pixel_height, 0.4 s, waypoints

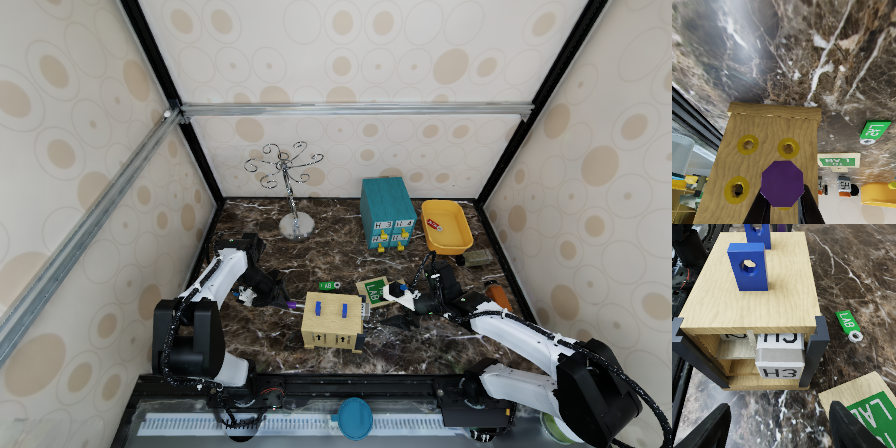R 140 755 321, -86 51 6, 9 2 100, 66. L -145 763 347, 51 85 -12, 8 10 99, 17. Camera 883, 0 76 65, 100 -1 0

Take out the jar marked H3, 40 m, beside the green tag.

R371312106500501500499 L285302120500500500483
